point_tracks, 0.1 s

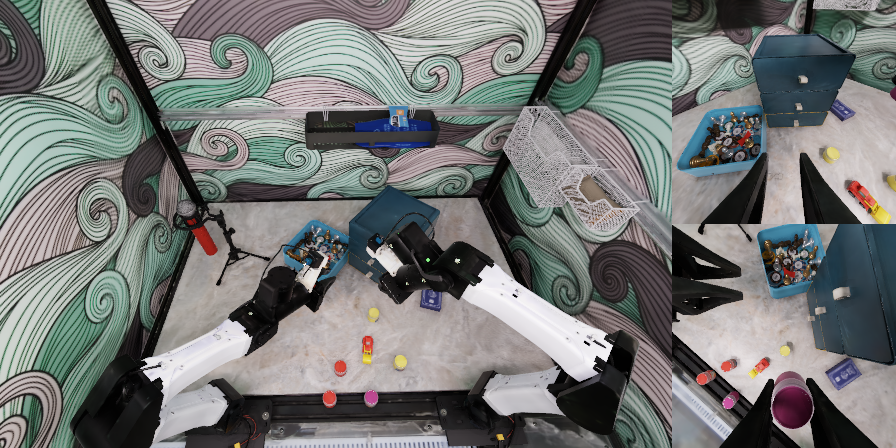R 123 141 728, -31 29 91, 75 -52 42, 33. L -24 137 793, 64 -29 71, 73 51 -45, 32. Camera 871, -1 -65 -76
0: (414.5, 276.3, 0.619)
1: (379.7, 289.4, 0.717)
2: (394.6, 276.3, 0.739)
10: (292.8, 297.8, 0.707)
11: (334.0, 282.4, 0.781)
12: (319.6, 270.5, 0.804)

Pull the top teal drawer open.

0: (424.7, 275.0, 0.595)
1: (391.5, 285.2, 0.698)
2: (397.1, 279.9, 0.707)
10: (303.5, 294.8, 0.705)
11: (342.7, 277.3, 0.780)
12: (327.5, 266.5, 0.802)
